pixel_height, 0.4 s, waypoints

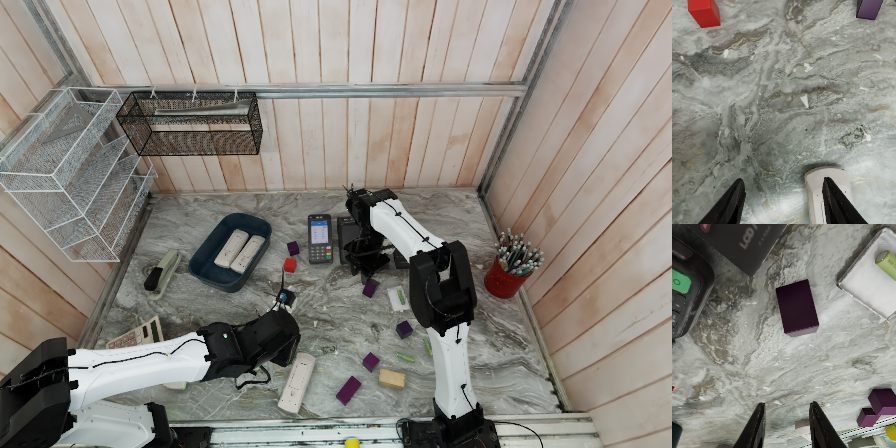R 56 803 497, -15 98 -14, 67 0 -74, 32. L -124 805 340, 25 80 54, 92 -2 -40, 56. Camera 891, -1 77 64, 100 1 0

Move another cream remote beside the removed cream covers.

R361276088500500500499 L299364064506490501499
